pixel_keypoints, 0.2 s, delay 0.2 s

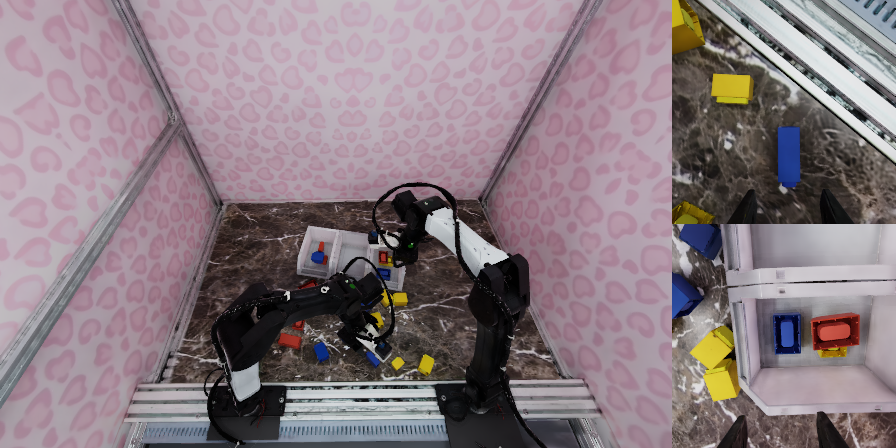R 194 110 885, -16 61 78, 19 -76 63, 43. L 87 350 791, 35 84 42, -75 52 -41, 39. Camera 889, -1 -64 -77

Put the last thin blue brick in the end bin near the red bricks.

R575520500560566496561538503 L519644507523700504540675509
